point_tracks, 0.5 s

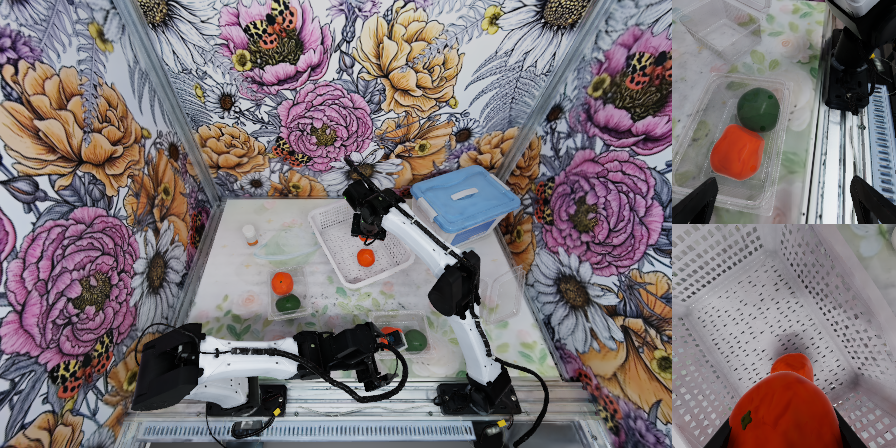R 101 27 912, 4 26 96, 99 13 -8, 53. L 128 330 714, 77 26 58, 21 76 -61, 93. Camera 891, 0 -64 -77
0: (370.4, 222.3, 0.797)
1: (356.1, 230.8, 0.915)
2: (378.9, 233.9, 0.909)
10: (351.6, 355.7, 0.644)
11: (394.3, 380.0, 0.680)
12: (380.0, 332.7, 0.749)

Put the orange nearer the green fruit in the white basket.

0: (365.2, 227.7, 0.878)
1: (353.4, 234.4, 0.997)
2: (372.9, 236.4, 0.993)
10: (351.6, 355.7, 0.644)
11: (394.3, 380.1, 0.680)
12: (380.0, 332.7, 0.749)
